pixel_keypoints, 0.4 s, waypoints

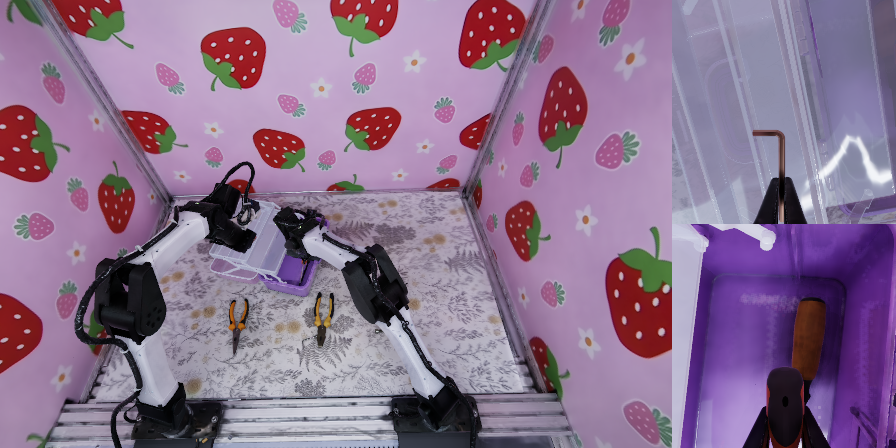R -94 84 1020, -4 19 98, 98 17 0, 22. L -264 62 958, 18 35 92, 89 33 -30, 4. Camera 900, -3 -63 -78

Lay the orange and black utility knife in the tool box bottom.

R466534511464538510471540511 L393511500414532501410530499
